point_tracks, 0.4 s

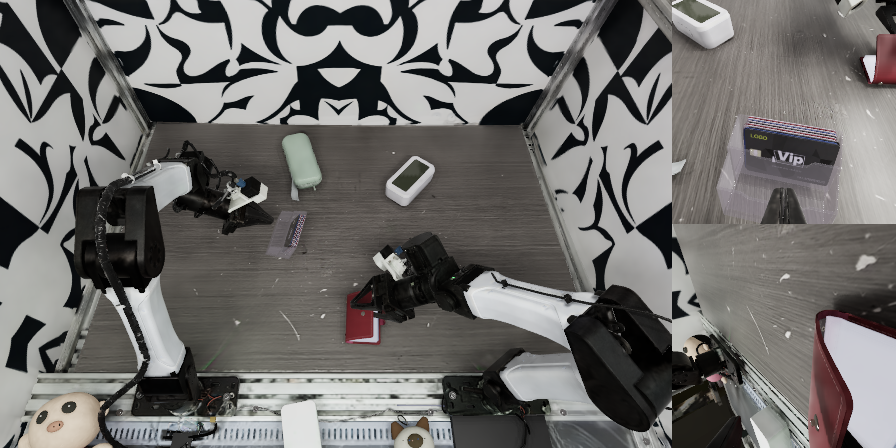R 57 172 788, -79 36 49, 61 45 65, 49. L -157 -10 866, 86 28 43, -1 85 -53, 0. Camera 839, 1 -51 -86
0: (415.5, 291.0, 0.729)
1: (354.0, 301.7, 0.765)
2: (372.8, 311.9, 0.810)
10: (214.8, 203.9, 0.815)
11: (266.7, 223.5, 0.861)
12: (267.6, 216.1, 0.871)

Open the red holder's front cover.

0: (397.7, 291.4, 0.711)
1: (337.7, 297.0, 0.762)
2: (359.5, 307.6, 0.804)
10: (214.8, 203.9, 0.814)
11: (266.7, 223.5, 0.860)
12: (267.6, 216.1, 0.871)
